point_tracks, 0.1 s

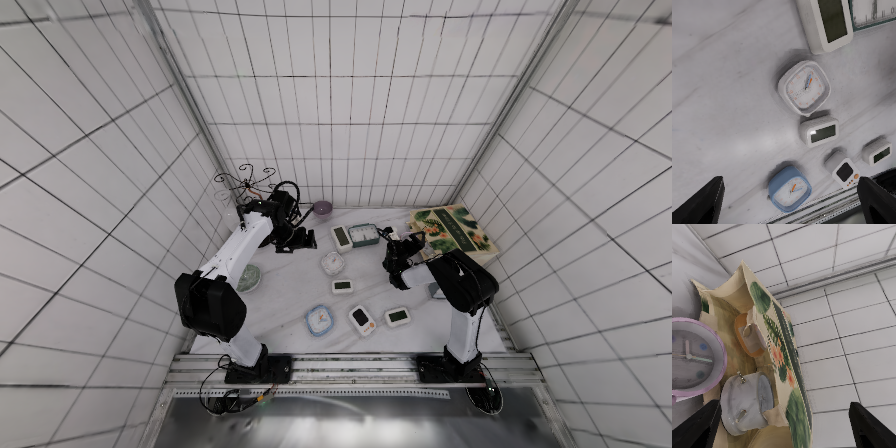R 331 61 818, 71 -51 49, 24 -48 -84, 93. L -119 88 709, 35 51 79, 93 -18 -31, 92. Camera 800, 0 -65 -76
0: (399.7, 255.8, 0.759)
1: (408.1, 244.1, 0.865)
2: (423.8, 232.8, 0.770)
10: (284.2, 232.6, 0.615)
11: (317.0, 246.1, 0.692)
12: (289.5, 250.5, 0.726)

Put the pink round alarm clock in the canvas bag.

0: (395.9, 253.8, 0.779)
1: (404.4, 242.3, 0.886)
2: (423.5, 236.1, 0.787)
10: (284.2, 232.7, 0.615)
11: (317.1, 246.1, 0.692)
12: (289.4, 250.5, 0.727)
